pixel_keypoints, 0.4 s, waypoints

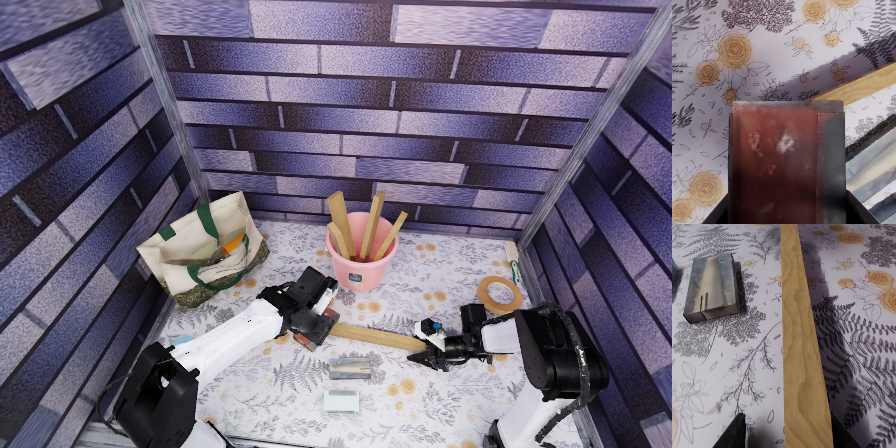R 210 345 882, -87 22 44, 22 -63 74, 46. L -50 262 828, 23 42 88, 82 40 -41, 62. Camera 885, 1 -70 -71

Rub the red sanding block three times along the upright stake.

R618666474572690480574652487 L458673462480680490456673459
